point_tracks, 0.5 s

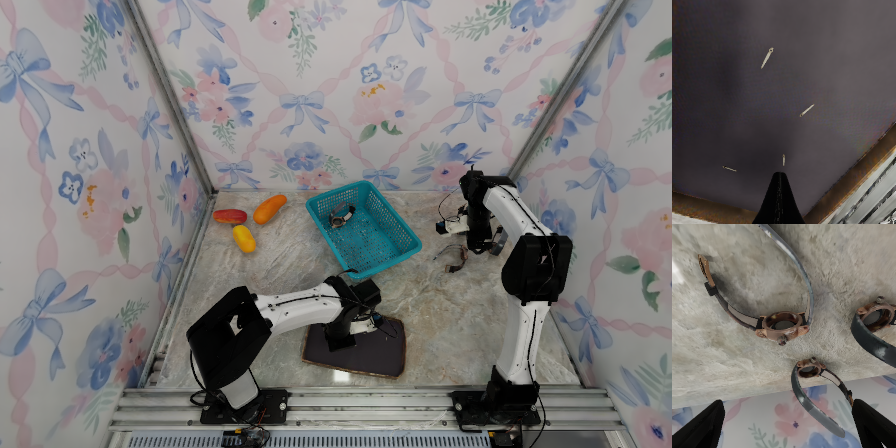R 441 45 952, 31 56 77, 12 -83 55, 92. L 2 308 810, -3 63 77, 24 75 -61, 0. Camera 871, 2 -63 -77
0: (478.2, 216.4, 0.860)
1: (478.6, 254.1, 0.922)
2: (473.7, 223.7, 0.983)
10: (338.4, 322.0, 0.718)
11: (337.8, 342.9, 0.804)
12: (336.0, 335.6, 0.816)

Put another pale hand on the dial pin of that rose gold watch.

0: (468.0, 220.7, 0.881)
1: (472.5, 257.0, 0.940)
2: (459.9, 228.2, 1.008)
10: (338.3, 322.1, 0.718)
11: (337.7, 343.0, 0.804)
12: (335.9, 335.6, 0.817)
